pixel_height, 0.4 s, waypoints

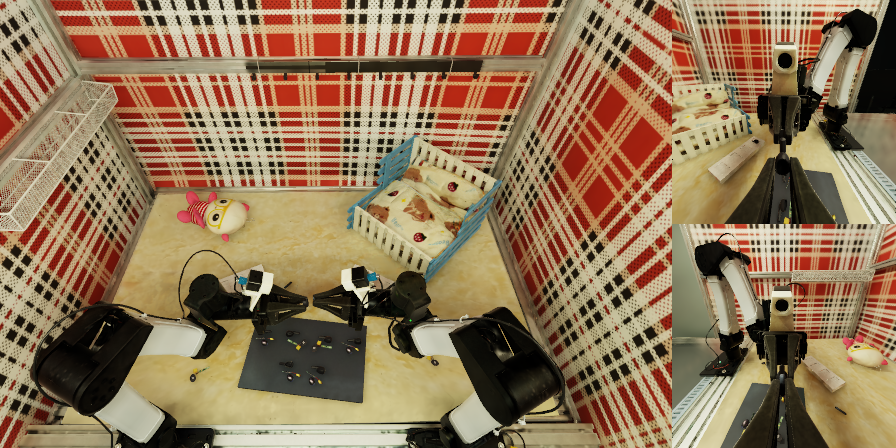R -36 673 351, -100 -6 1, 1 0 100, 4. L -79 686 351, 100 -5 1, 1 -1 -100, 14. Camera 885, 0 77 64, 100 0 0

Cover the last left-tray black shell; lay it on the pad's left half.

R313301212500500500496 L299304199500500500495
